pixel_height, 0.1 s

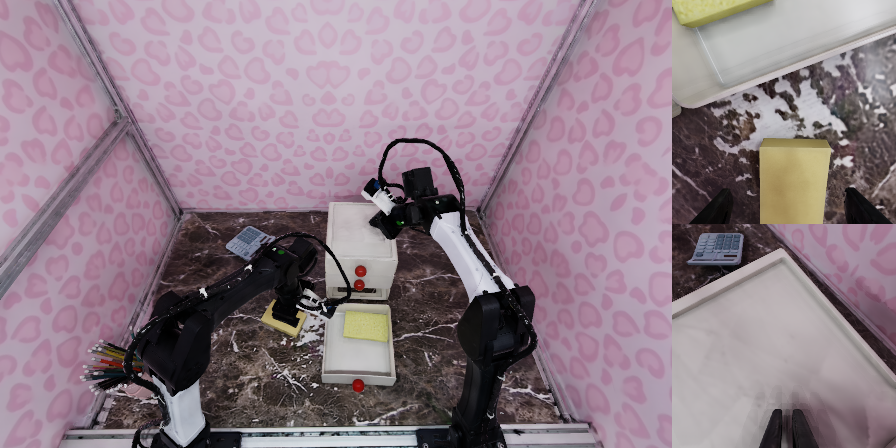R 106 658 569, -55 70 45, 60 -3 80, 8. L -96 809 375, 14 99 -3, -37 3 -93, 69. Camera 896, 0 76 65, 100 0 0

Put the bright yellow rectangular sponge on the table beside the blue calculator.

R376229212490503495499 L310312113501485495489
